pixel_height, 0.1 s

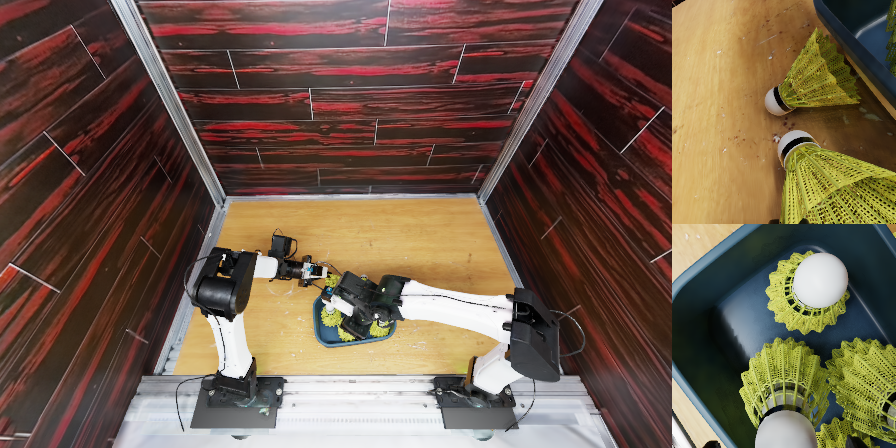R 30 761 275, -29 95 14, 46 1 89, 55. L -45 824 453, 91 42 7, -13 42 -90, 4. Camera 884, -2 77 63, 100 2 0

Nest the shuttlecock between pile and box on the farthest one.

R361312166481525504509 L331258128551498497496
